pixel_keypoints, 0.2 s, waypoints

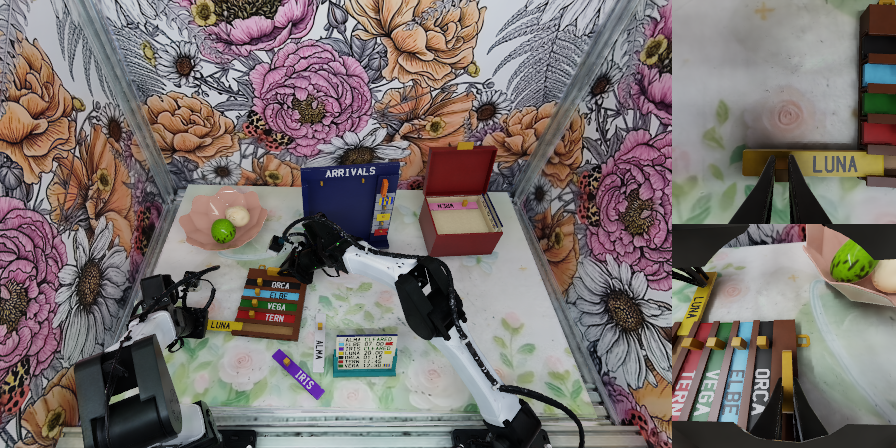R -145 128 1009, -79 34 51, 9 -76 65, 10. L -343 239 914, 0 22 98, 100 7 -2, 12. Camera 887, 2 -65 -76

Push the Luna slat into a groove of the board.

R481551500447574505449564498 L360649501386645501371644501
